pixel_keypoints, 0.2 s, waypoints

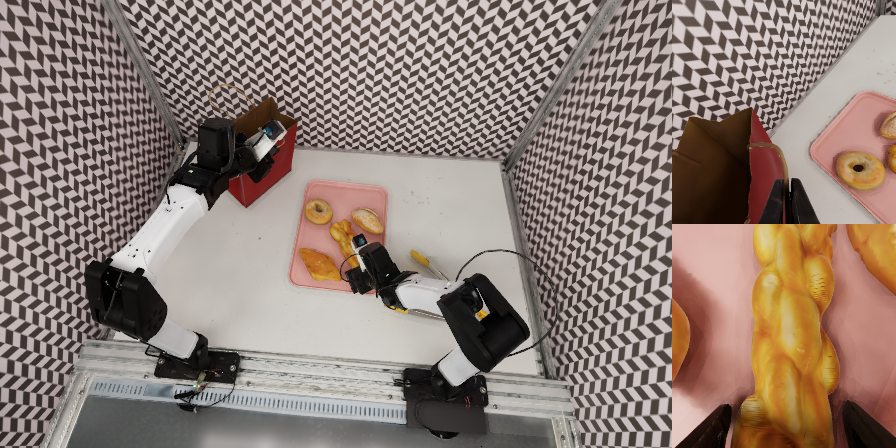R 73 129 1031, -28 -8 96, 89 -39 23, 76. L -150 -180 875, 51 -40 76, 62 79 0, 4. Camera 975, 1 -51 -86

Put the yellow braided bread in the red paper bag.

R541579512508576508539552511 L413432500447410500444401498
